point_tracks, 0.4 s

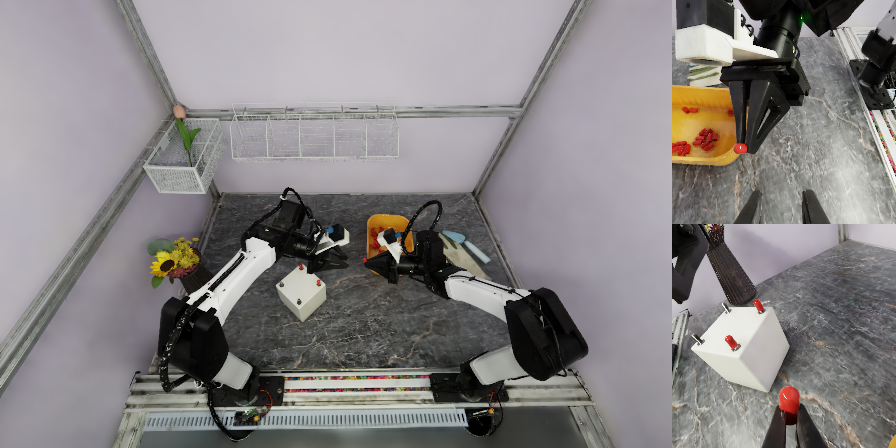R 99 119 826, -93 2 37, 31 -50 81, 8. L 19 100 746, 87 33 36, -3 76 -64, 21. Camera 877, 0 -63 -78
0: (410.4, 265.2, 0.782)
1: (368.2, 266.7, 0.815)
2: (370.2, 260.8, 0.838)
10: (302.2, 247.5, 0.703)
11: (342.8, 267.6, 0.733)
12: (343.0, 254.6, 0.759)

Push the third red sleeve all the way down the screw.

0: (403.4, 267.4, 0.774)
1: (360.5, 271.7, 0.781)
2: (360.5, 264.6, 0.797)
10: (302.4, 247.2, 0.704)
11: (343.0, 267.2, 0.733)
12: (343.2, 254.0, 0.759)
